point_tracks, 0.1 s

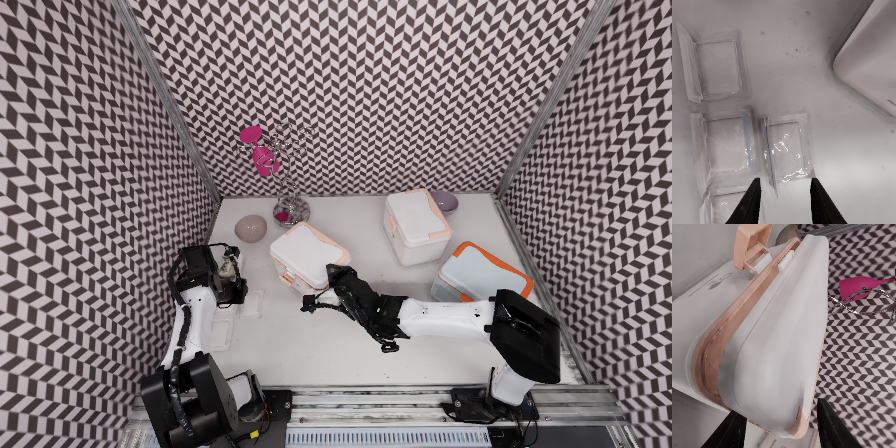R -11 140 809, -45 -35 82, -10 -90 -43, 46. L -278 189 842, 10 21 97, 99 4 -11, 35. Camera 878, -3 -63 -78
0: (353.8, 298.9, 0.711)
1: (333.2, 284.4, 0.824)
2: (330.6, 264.6, 0.795)
10: (218.5, 290.5, 0.726)
11: (248.3, 290.5, 0.839)
12: (230.0, 289.3, 0.846)

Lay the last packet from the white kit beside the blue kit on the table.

0: (362.4, 305.7, 0.689)
1: (339.8, 290.4, 0.800)
2: (337.4, 273.1, 0.778)
10: (221.3, 297.7, 0.724)
11: (257.7, 291.9, 0.831)
12: (238.8, 287.8, 0.848)
